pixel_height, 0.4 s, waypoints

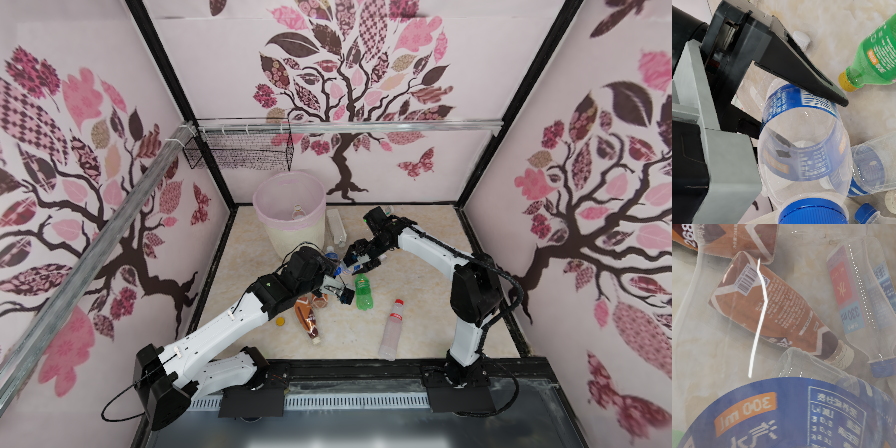R 46 735 430, -65 75 -11, -49 -32 81, 55. L -10 657 368, 55 60 59, -32 80 -51, 45. Camera 897, -1 77 64, 100 1 0

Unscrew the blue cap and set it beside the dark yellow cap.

R351265163500500500490 L335271235484483483496
